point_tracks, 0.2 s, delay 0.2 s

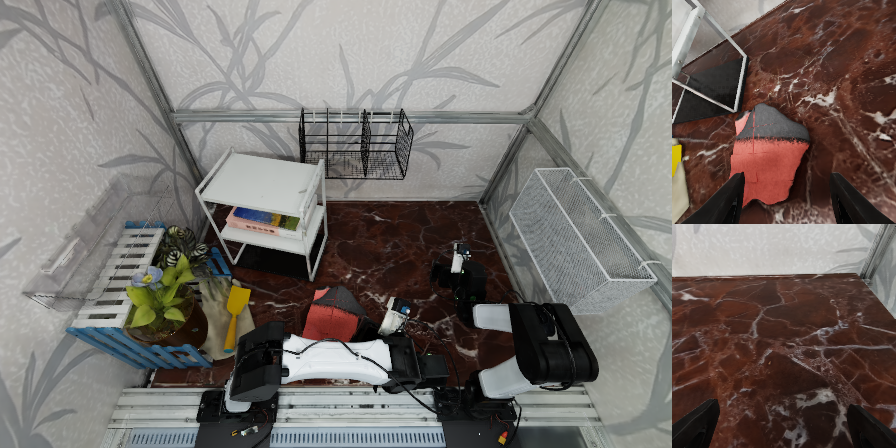R 371 131 954, 7 -40 91, 100 6 -5, 91. L 95 250 734, -9 -23 97, 90 40 18, 64. Camera 896, 0 -64 -77
0: (461.3, 286.2, 0.845)
1: (432.5, 263.0, 0.957)
2: (466.9, 265.4, 0.951)
10: (386.0, 355.9, 0.617)
11: (388.1, 329.4, 0.741)
12: (359.0, 318.1, 0.726)

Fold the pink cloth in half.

0: (461.3, 286.2, 0.845)
1: (432.5, 263.0, 0.957)
2: (467.0, 265.4, 0.951)
10: (383.4, 351.6, 0.602)
11: (390.6, 328.0, 0.723)
12: (359.8, 315.5, 0.716)
